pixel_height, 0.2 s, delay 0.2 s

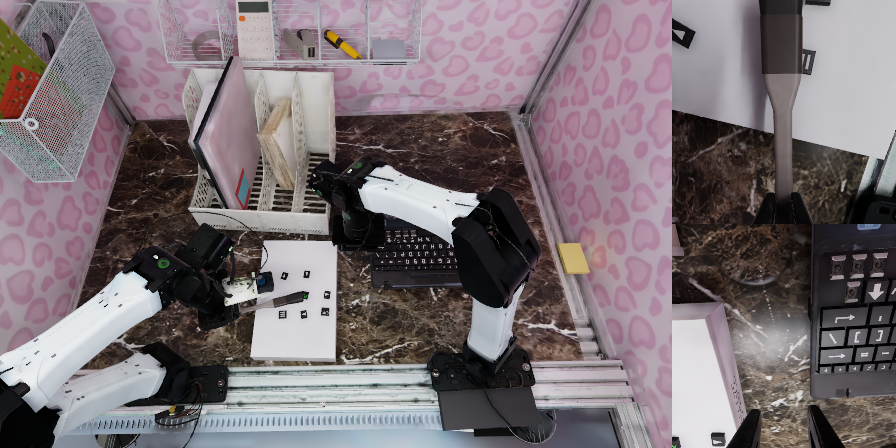R 31 780 383, 3 100 -1, 100 -3 -4, 29. L -217 784 252, 25 97 4, 24 -2 -97, 10. Camera 875, -2 87 50, 100 2 0

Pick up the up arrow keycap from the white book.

R326259094500507501501 L236311091500500500490
